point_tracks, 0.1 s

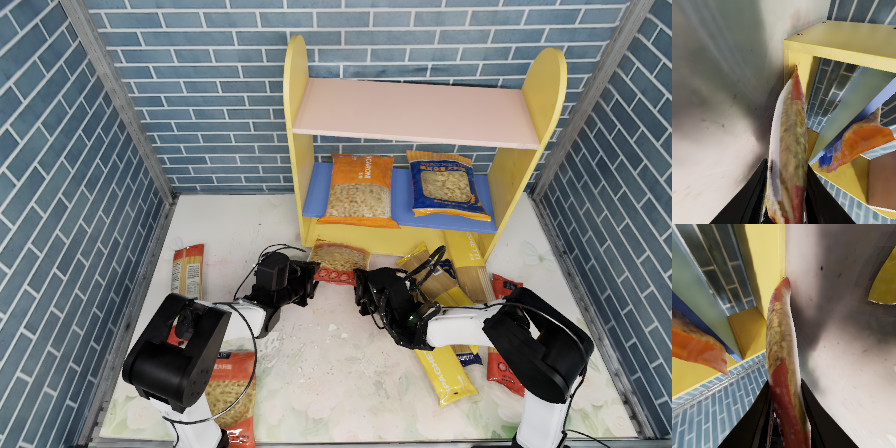R 52 129 935, -41 -32 86, -4 94 33, 25. L -49 116 951, 53 -25 81, 5 -94 -33, 33. Camera 882, -1 -64 -77
0: (382.7, 301.3, 0.832)
1: (358.0, 268.9, 0.927)
2: (357.0, 285.3, 0.942)
10: (285.4, 289.9, 0.853)
11: (316.4, 261.1, 0.942)
12: (315.7, 280.6, 0.959)

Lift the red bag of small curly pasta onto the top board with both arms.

0: (382.8, 301.3, 0.832)
1: (357.8, 273.4, 0.932)
2: (357.4, 280.8, 0.938)
10: (286.9, 291.5, 0.848)
11: (319.6, 269.3, 0.939)
12: (319.3, 276.6, 0.946)
